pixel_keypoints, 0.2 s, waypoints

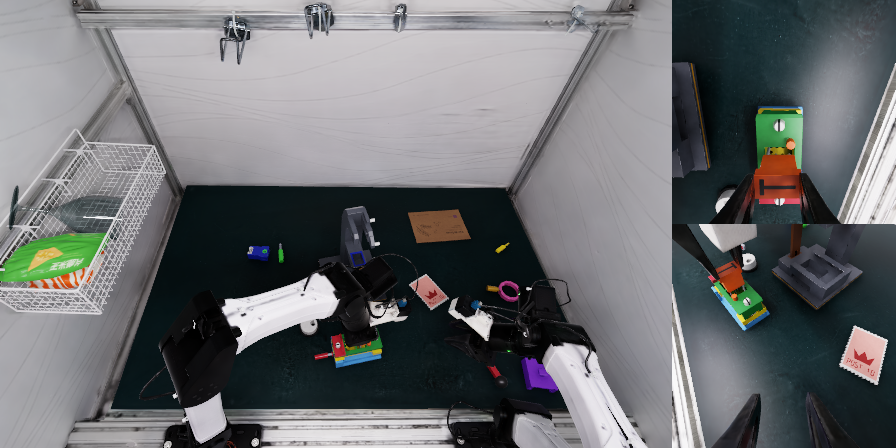R 260 243 783, -69 14 71, 46 -68 58, 35. L 61 246 800, 23 58 79, 19 76 -62, 37. Camera 877, 1 -64 -77

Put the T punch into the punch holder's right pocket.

R672670500613681497619645502 L517634509529679510524647505
